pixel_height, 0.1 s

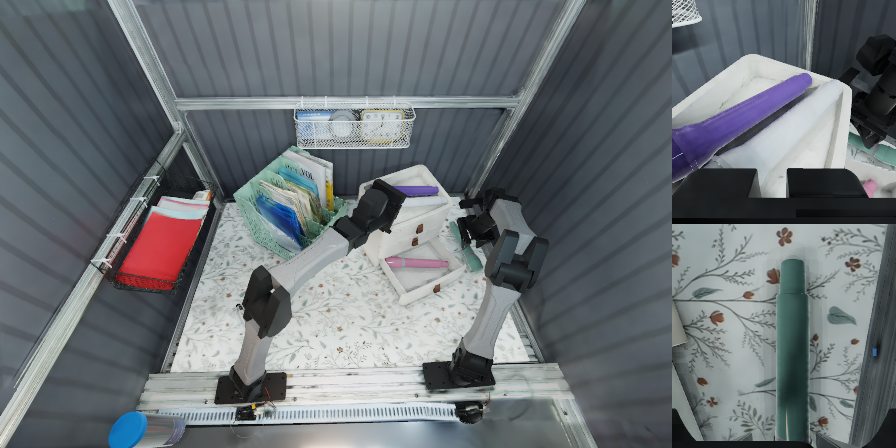R 501 837 542, -4 98 21, 99 1 14, 54. L 171 645 531, 65 34 68, 72 1 -70, 0. Camera 899, -1 79 62, 100 1 0

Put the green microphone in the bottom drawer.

R471250042501500500501 L389224224494499505500
